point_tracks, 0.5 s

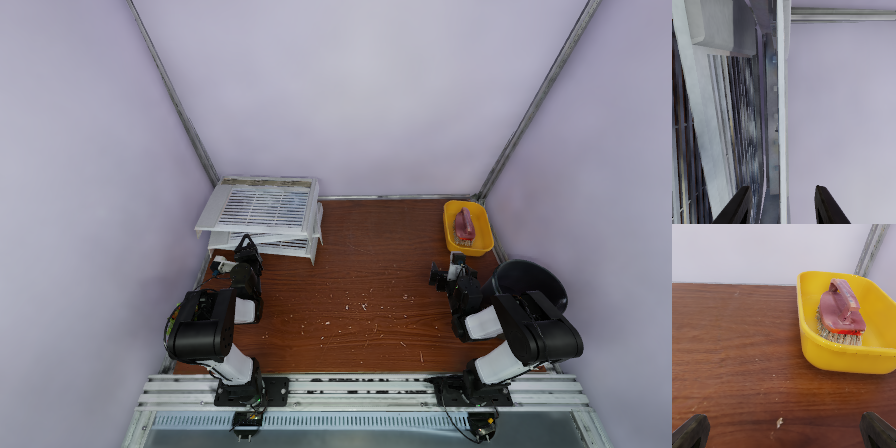R 381 140 910, 13 -57 81, 99 1 -16, 93. L -288 58 886, -23 -76 61, -2 -62 -78, 42. Camera 891, -2 -63 -78
0: (456.9, 293.2, 0.813)
1: (431.3, 265.0, 0.919)
2: (466.7, 266.1, 0.901)
10: (249.9, 273.6, 0.813)
11: (245.8, 236.3, 0.862)
12: (251.0, 247.0, 0.910)

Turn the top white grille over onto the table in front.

10: (249.9, 271.7, 0.813)
11: (245.6, 234.5, 0.861)
12: (250.9, 245.1, 0.910)
